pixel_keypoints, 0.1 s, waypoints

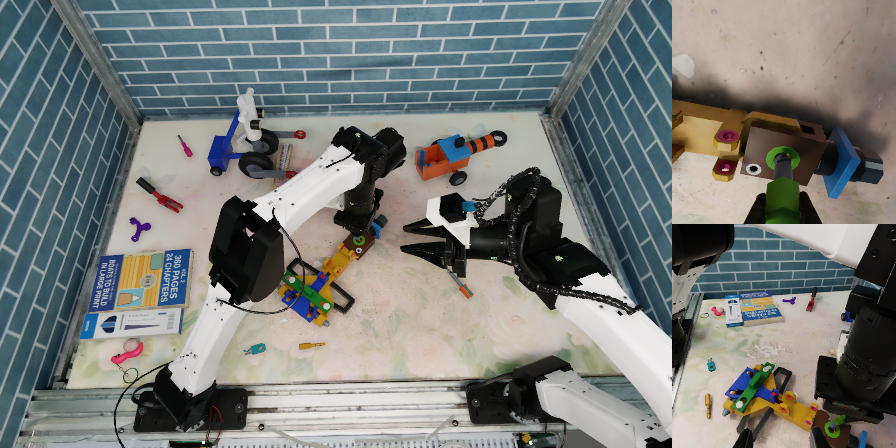R 119 24 669, -94 -2 34, 18 -88 45, 32. L 47 9 867, 3 52 85, 42 -78 46, 19. Camera 833, -1 -51 -86

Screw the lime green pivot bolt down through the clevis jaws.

R651526501571547499574500502 L523458506525501502519514509
